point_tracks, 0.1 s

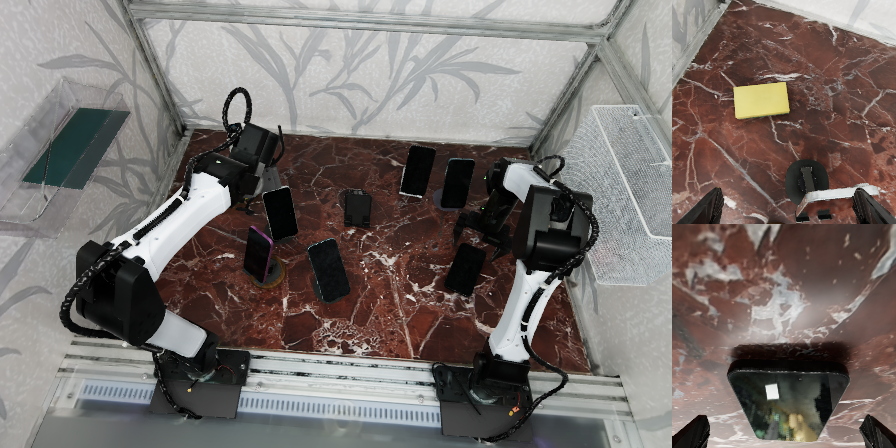R 359 67 989, -16 74 65, 87 42 -26, 90. L -199 -103 868, -20 -14 97, 95 -26 16, 82. Camera 898, 1 -55 -84
0: (493.9, 215.1, 0.911)
1: (453.8, 240.9, 1.003)
2: (494.9, 259.3, 0.975)
10: (247.8, 180.4, 0.752)
11: (270.7, 173.4, 0.877)
12: (226.6, 184.2, 0.860)

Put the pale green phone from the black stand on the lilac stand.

0: (491.8, 218.3, 0.925)
1: (451.8, 244.0, 1.015)
2: (492.8, 262.0, 0.988)
10: (247.8, 180.4, 0.752)
11: (270.7, 173.4, 0.877)
12: (226.7, 184.1, 0.860)
